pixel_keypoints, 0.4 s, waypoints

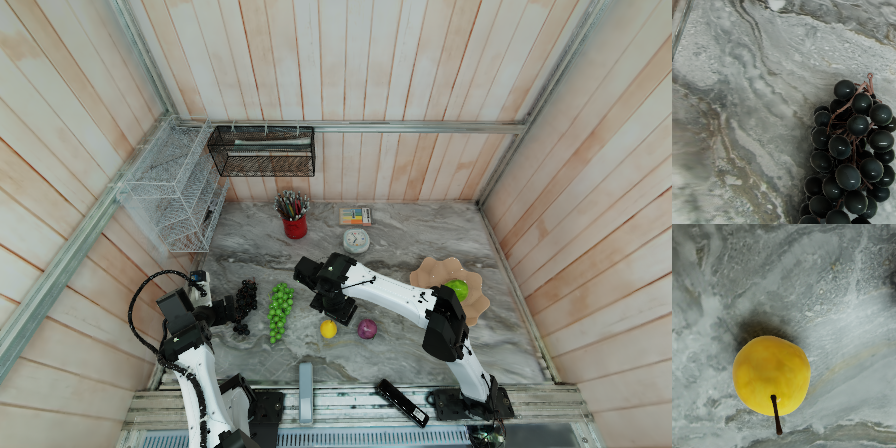R -7 259 806, -1 62 78, 87 39 -30, 72. L -344 223 794, -12 -10 99, 98 -15 11, 91. Camera 910, 0 -63 -78

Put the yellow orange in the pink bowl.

R492613495480627497508651494 L364645500401612501357624499
